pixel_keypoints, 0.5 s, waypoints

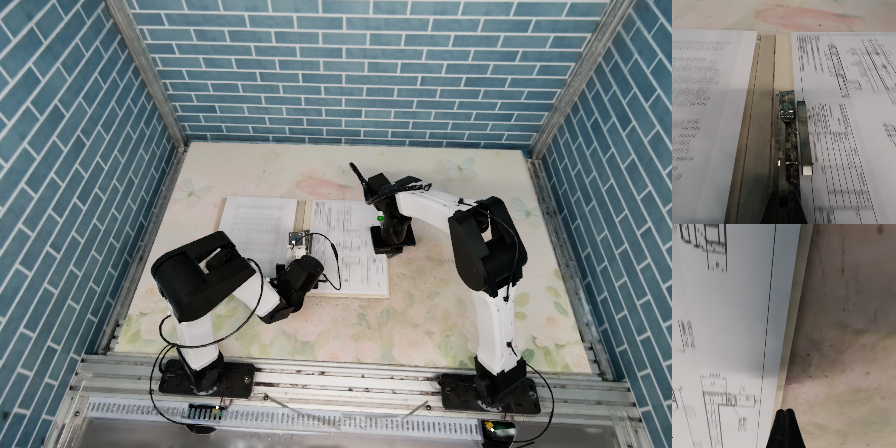R 139 78 1004, 2 58 82, 99 -10 5, 0. L -89 93 1010, 5 -41 91, 100 2 -5, 7. Camera 906, -1 -57 -82

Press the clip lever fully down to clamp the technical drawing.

L458587487474551488457550489
